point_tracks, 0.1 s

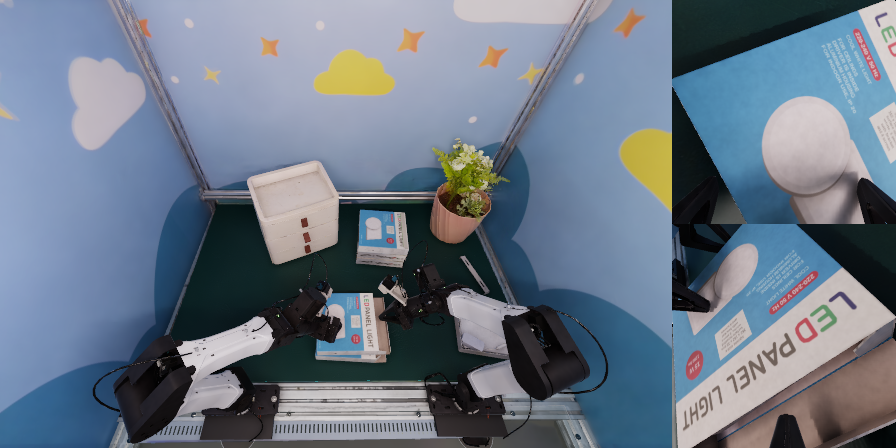R 145 286 845, -79 42 45, 37 -25 89, 0. L -31 293 833, 44 24 86, 86 17 -49, 92. Camera 897, 1 -65 -76
0: (419.4, 305.8, 0.791)
1: (382.5, 318.9, 0.836)
2: (383.9, 315.2, 0.854)
10: (304.3, 323.5, 0.729)
11: (341.8, 327.3, 0.805)
12: (310.7, 314.6, 0.860)

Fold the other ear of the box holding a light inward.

0: (424.8, 317.1, 0.756)
1: (385.9, 329.6, 0.802)
2: (387.4, 325.7, 0.820)
10: (300.6, 328.3, 0.735)
11: (336.0, 334.1, 0.815)
12: (304.6, 320.7, 0.865)
